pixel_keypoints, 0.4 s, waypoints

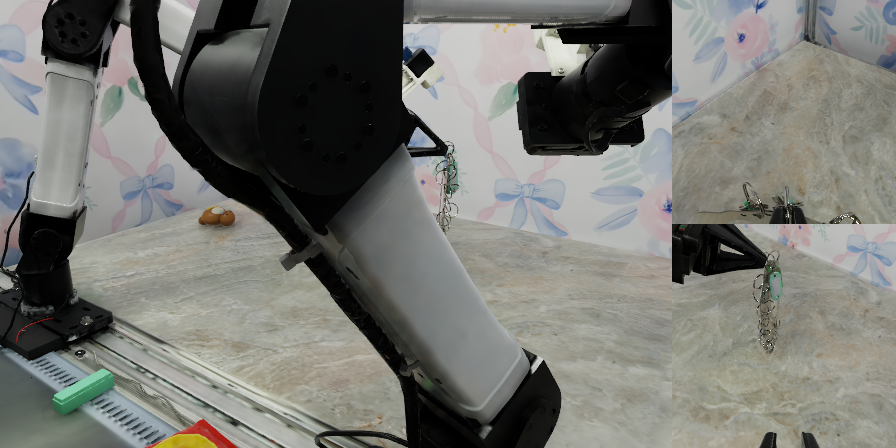R 207 -86 552, -7 17 98, 100 -2 8, 11. L 147 -112 790, 93 32 18, 6 36 -93, 2. Camera 361, -1 -95 -31

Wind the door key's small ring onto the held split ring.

R767303500689375500714374499 L532340512606383521602380516
